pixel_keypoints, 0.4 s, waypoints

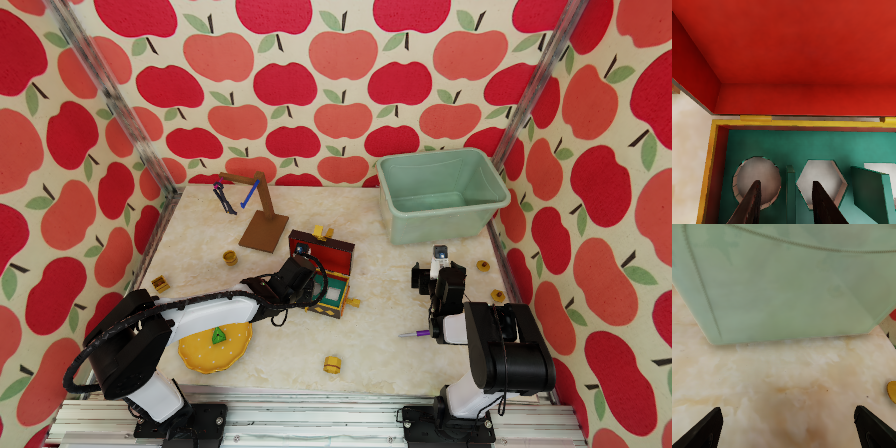R 281 119 920, 12 -48 87, 99 -3 -16, 93. L -92 158 892, 18 -4 98, 96 20 -17, 35. Camera 885, -1 -61 -79

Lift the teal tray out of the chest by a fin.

R605604500578562500618562500 L454601508476590507461583506
